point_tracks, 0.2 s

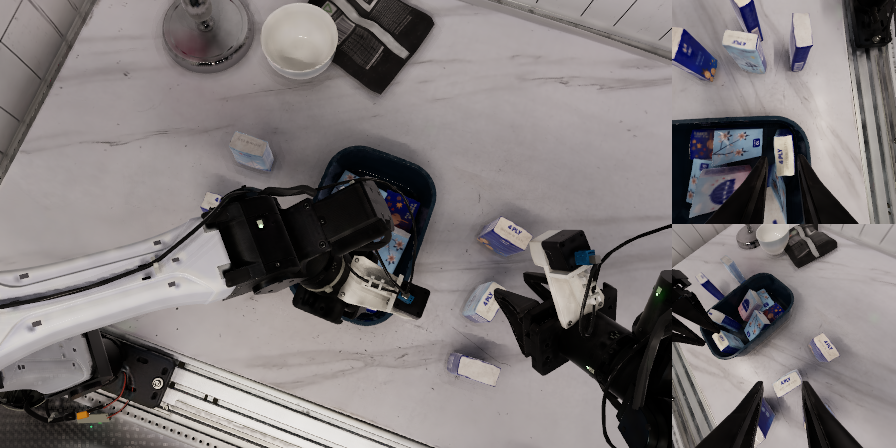R 213 77 583, -41 -38 83, 88 -40 25, 38. L 34 87 634, 45 38 80, -39 90 -21, 31. Camera 751, 0 -22 -98
0: (606.9, 351.0, 0.484)
1: (498.6, 301.0, 0.576)
2: (538.1, 279.1, 0.591)
10: (316.4, 262.2, 0.538)
11: (354.8, 311.7, 0.629)
12: (370.1, 274.1, 0.639)

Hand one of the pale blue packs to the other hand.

0: (607.0, 351.2, 0.484)
1: (498.4, 301.3, 0.576)
2: (538.4, 279.2, 0.591)
10: (276.0, 254.4, 0.528)
11: (328.7, 303.4, 0.617)
12: (340.8, 259.4, 0.629)
